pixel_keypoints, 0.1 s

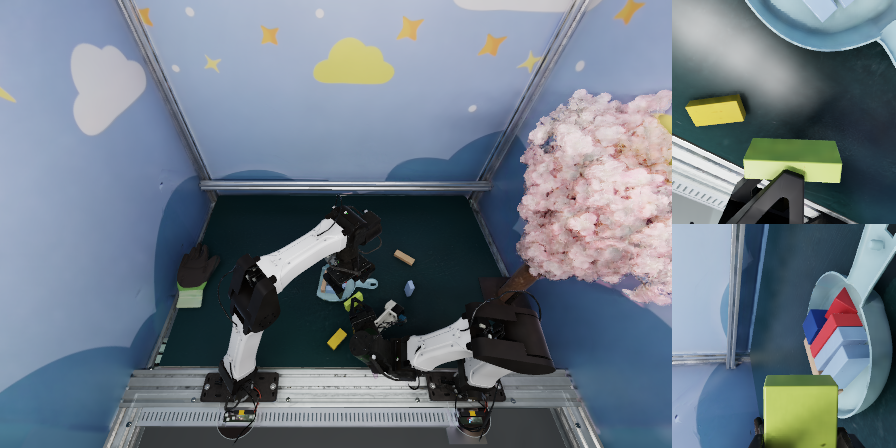R 58 237 798, -28 -53 80, 21 78 59, 28. L 41 177 763, 9 76 64, 81 -44 40, 80. Camera 869, 1 -64 -77

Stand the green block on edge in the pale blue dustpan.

R534671489519607486520619482 L511548491527580488501605495
